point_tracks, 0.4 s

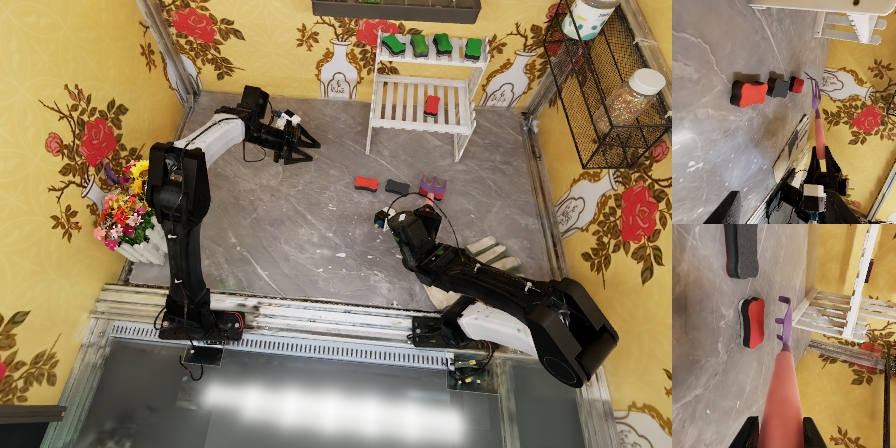R 226 -29 890, 31 -57 76, 7 -78 -62, 23. L -65 -193 947, 89 23 39, 45 -51 -74, 50. Camera 897, -1 -46 -89
0: (420.2, 241.7, 0.799)
1: (424.6, 219.4, 0.903)
2: (428.6, 205.5, 0.877)
10: (268.0, 137.0, 0.901)
11: (317.1, 142.5, 0.921)
12: (306.6, 159.8, 0.973)

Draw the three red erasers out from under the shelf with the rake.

0: (419.3, 243.0, 0.799)
1: (425.5, 216.6, 0.896)
2: (428.3, 207.1, 0.876)
10: (268.0, 137.0, 0.901)
11: (317.1, 142.5, 0.921)
12: (306.6, 159.9, 0.973)
